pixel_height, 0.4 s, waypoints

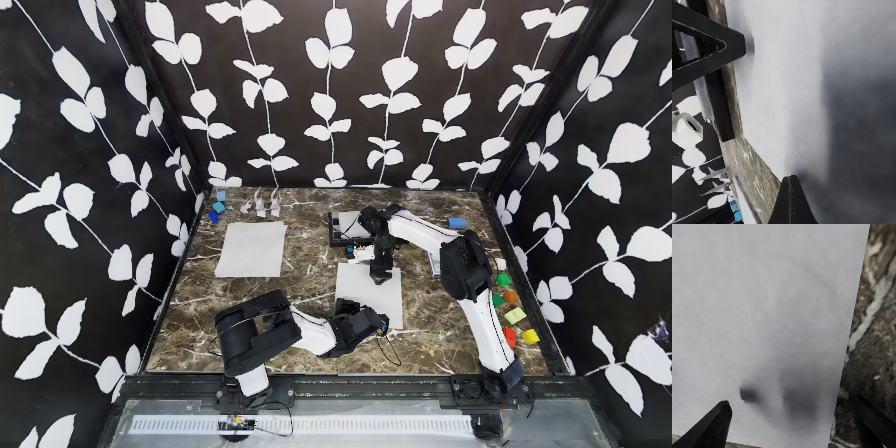R 154 865 484, -1 99 -15, 12 15 98, 87. L 53 858 368, 11 59 80, -6 81 -59, 0. Camera 885, 1 79 62, 100 -2 0

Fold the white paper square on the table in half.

R379272020498500500501 L345309006498499504500
